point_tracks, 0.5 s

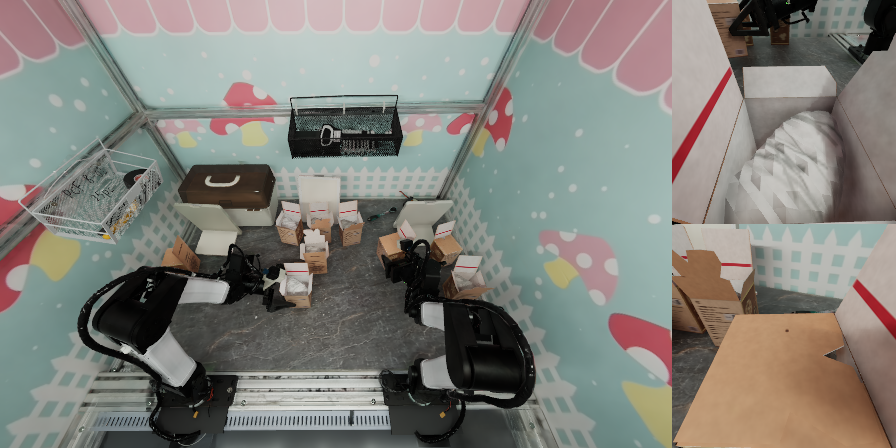R 200 109 813, -29 -49 82, 95 -25 18, 69. L -139 216 768, 96 19 21, -1 77 -64, 93. Camera 795, 0 -63 -77
0: (413.0, 279.0, 0.714)
1: (382.0, 258.8, 0.804)
2: (405.3, 251.8, 0.821)
10: (255.8, 284.8, 0.742)
11: (291.3, 306.9, 0.732)
12: (295.6, 274.1, 0.804)

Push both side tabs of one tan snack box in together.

0: (418.4, 273.6, 0.736)
1: (398.1, 248.5, 0.836)
2: (420.5, 248.7, 0.834)
10: (242.0, 283.7, 0.727)
11: (277.1, 307.5, 0.712)
12: (283.8, 275.0, 0.791)
